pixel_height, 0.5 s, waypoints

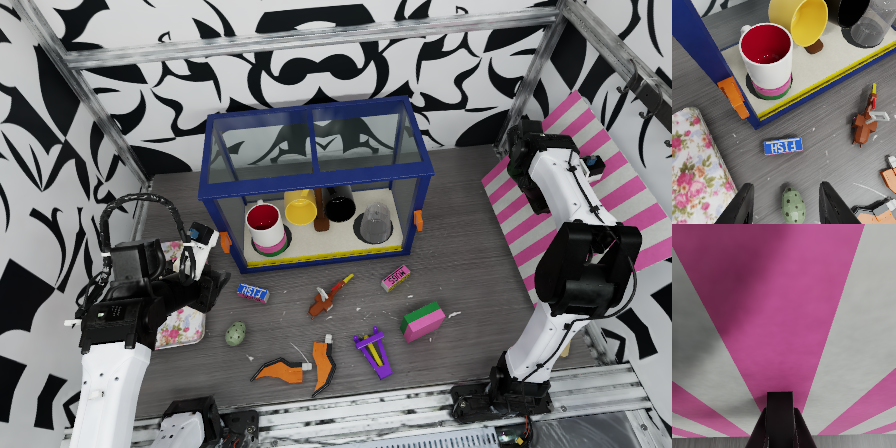R 473 684 508, 67 74 9, 11 2 -99, 14. L -253 651 323, 28 71 65, 92 0 -40, 40. Camera 889, -2 83 56, 100 3 0

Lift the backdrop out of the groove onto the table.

R557178203502499471486 L216274238500500500501
